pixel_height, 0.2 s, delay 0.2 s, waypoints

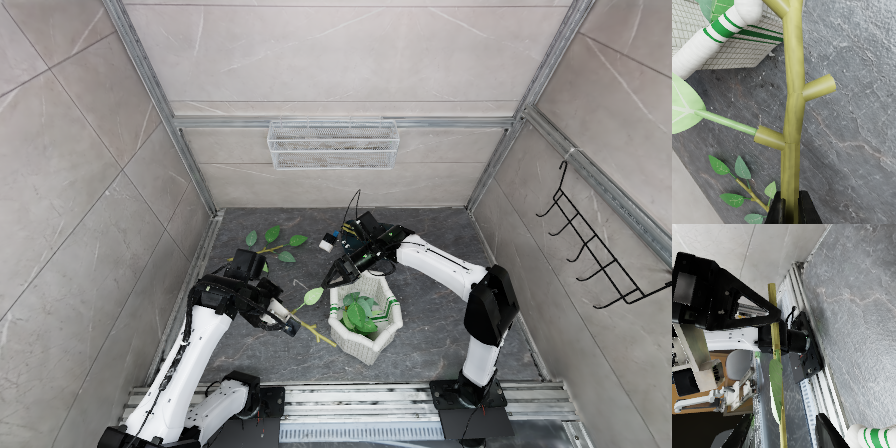R -16 659 356, -81 37 -45, 15 88 45, 37. L -148 685 307, 31 91 28, -53 41 -74, 8. Camera 902, 1 76 65, 100 -1 0

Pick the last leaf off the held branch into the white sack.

R318292234501505494501 L277306216499501500492
